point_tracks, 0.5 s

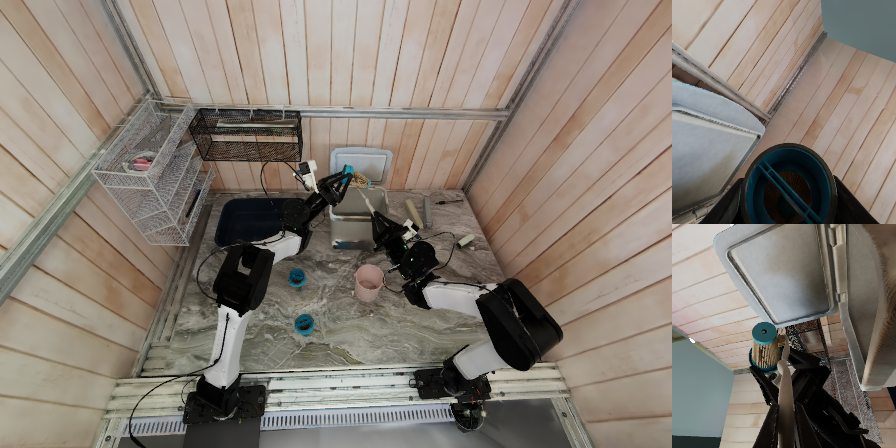R 116 -22 791, -45 -81 38, -39 57 73, 9. L 27 -141 798, 73 -68 -4, 22 30 -93, 56. Camera 865, 3 -62 -79
0: (398.3, 251.2, 0.745)
1: (378.5, 213.4, 0.781)
2: (373.5, 219.2, 0.801)
10: (315.6, 203.8, 0.803)
11: (348.8, 177.5, 0.763)
12: (342.2, 174.1, 0.834)

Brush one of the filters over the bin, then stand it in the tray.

0: (398.7, 252.6, 0.748)
1: (377.6, 216.4, 0.790)
2: (374.5, 220.5, 0.805)
10: (312.0, 201.5, 0.799)
11: (341.0, 171.4, 0.774)
12: (338.7, 170.6, 0.808)
